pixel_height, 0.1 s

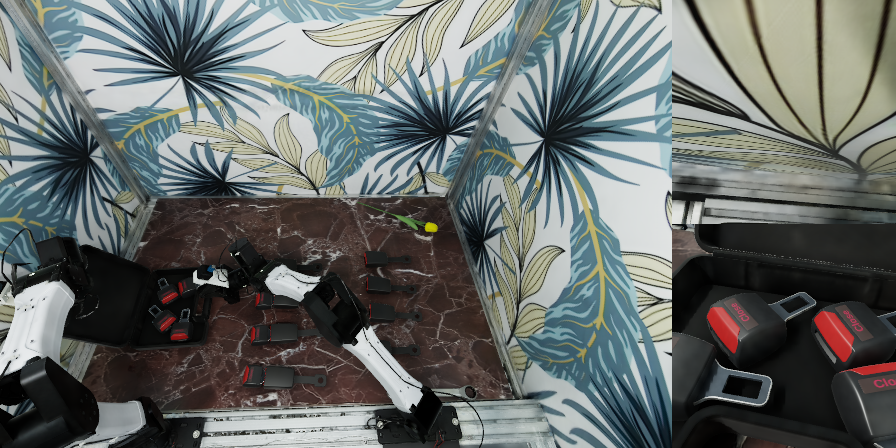R -342 839 388, -89 37 -25, -28 -3 96, 0. L -631 706 274, -73 68 -8, -11 0 99, 80. Camera 894, 3 79 61, 100 -4 0

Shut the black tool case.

R208298039498501495500 L064315207497500475496
